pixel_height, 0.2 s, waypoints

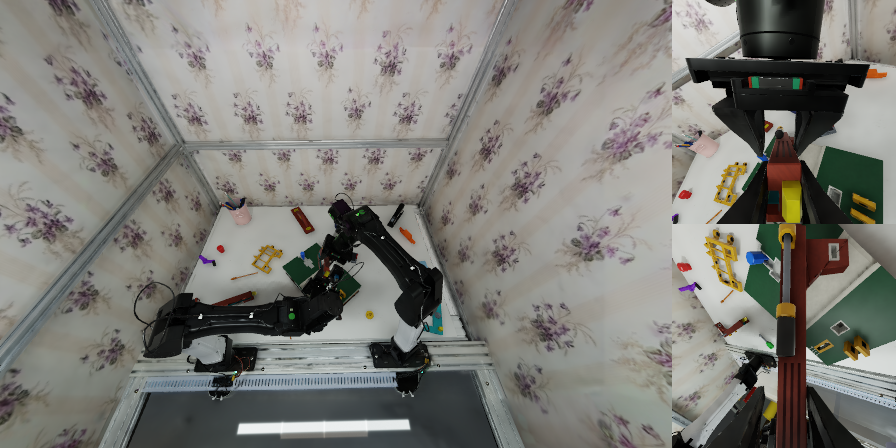R -33 652 383, -50 86 -10, 85 47 -23, 35. L -34 643 343, 16 23 96, 86 44 -25, 24. Camera 883, 0 76 65, 100 0 0

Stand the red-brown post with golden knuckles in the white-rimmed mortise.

R332257251501501498501 L326271240501499501476
